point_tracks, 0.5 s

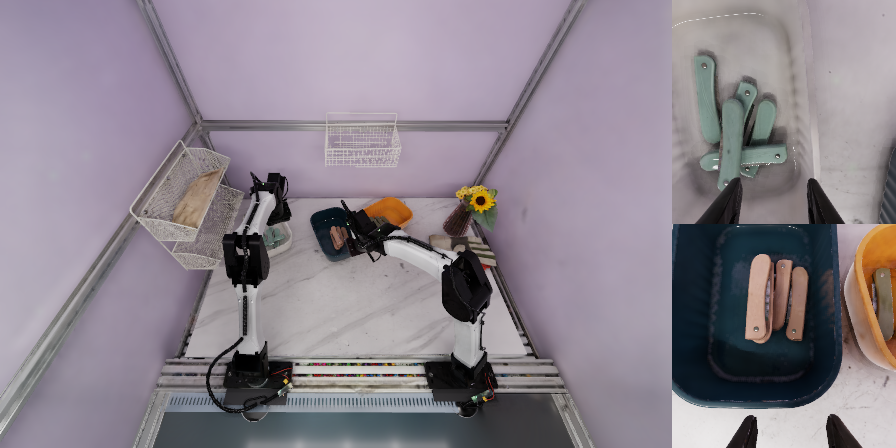R 74 77 929, -19 14 97, 93 -29 22, 42. L -233 -11 1004, -12 37 92, 92 -31 25, 41. Camera 885, 0 -63 -78
0: (365.5, 242.7, 0.813)
1: (348.1, 247.4, 0.923)
2: (363.3, 242.3, 0.936)
10: (275.0, 208.3, 0.894)
11: (285.4, 218.9, 1.012)
12: (270.6, 223.6, 0.997)

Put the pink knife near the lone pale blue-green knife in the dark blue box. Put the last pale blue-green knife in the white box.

0: (365.4, 242.6, 0.813)
1: (348.0, 247.4, 0.923)
2: (363.3, 242.3, 0.937)
10: (275.0, 208.2, 0.894)
11: (285.5, 218.8, 1.012)
12: (270.5, 223.5, 0.996)
